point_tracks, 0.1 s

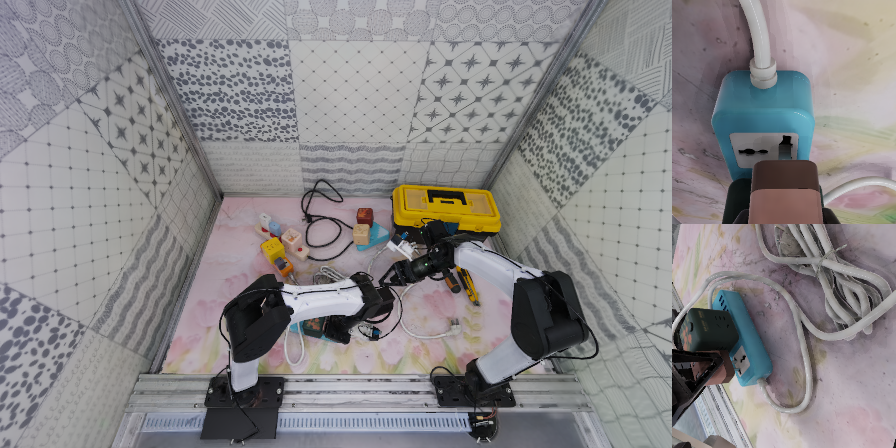R 159 168 811, -78 45 43, 52 11 85, 88. L -16 298 779, -35 53 77, -22 75 -62, 27. Camera 868, 1 -63 -78
0: (426.9, 265.0, 0.759)
1: (382.6, 281.9, 0.765)
2: (395.6, 279.4, 0.856)
10: (346.5, 317.1, 0.687)
11: (328.5, 336.7, 0.765)
12: (332.4, 320.4, 0.794)

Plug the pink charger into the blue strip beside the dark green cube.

10: (346.4, 317.8, 0.693)
11: (329.7, 332.4, 0.779)
12: (331.3, 325.5, 0.791)
